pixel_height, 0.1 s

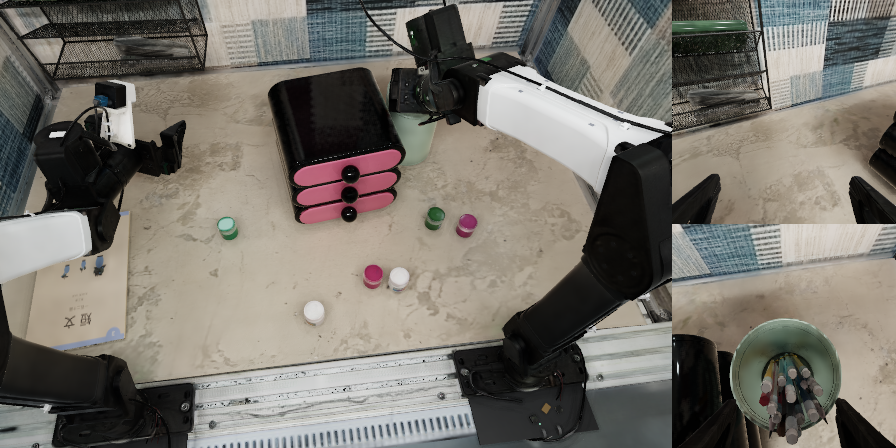R 145 529 576, -1 68 73, 100 3 -2, 73. L -305 534 515, 23 18 96, 97 7 -25, 92. Camera 714, 0 86 51, 100 0 0

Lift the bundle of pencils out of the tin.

R421093180500501501498 L176102241520547509494
